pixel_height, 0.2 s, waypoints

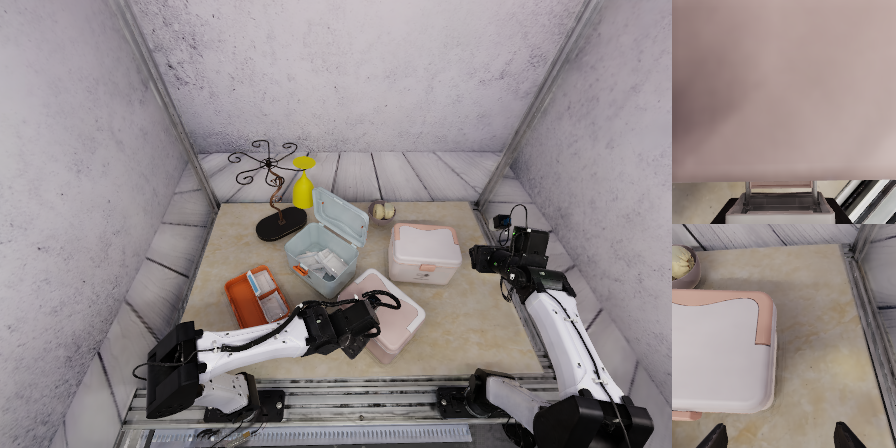R 420 655 457, 4 65 76, 100 0 -5, 61. L 57 766 270, 34 88 34, 69 1 -72, 43. Camera 900, 1 76 65, 100 -1 0

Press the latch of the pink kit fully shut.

R483252245500500500501 L352336129482499519496
